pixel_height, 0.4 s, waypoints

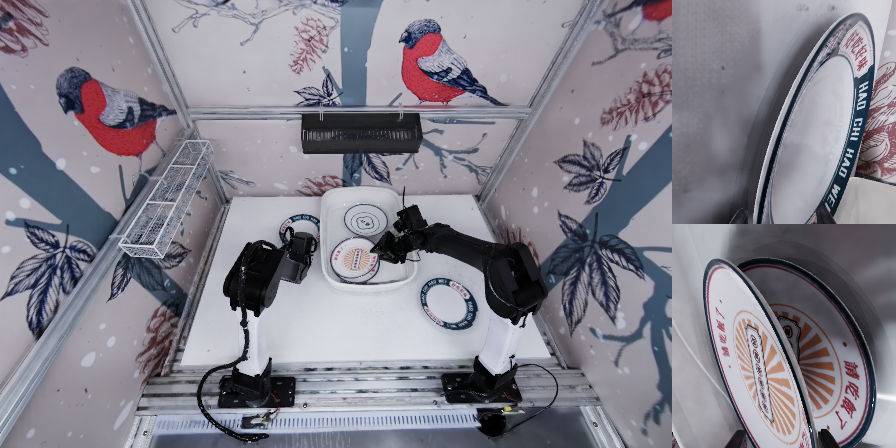R 144 778 526, -61 76 21, 72 65 -25, 36. L -126 845 606, -9 57 82, -7 -82 57, 33. Camera 868, 0 76 65, 100 0 0

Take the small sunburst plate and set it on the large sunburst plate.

R378259067498499500540 L302245021496502501467
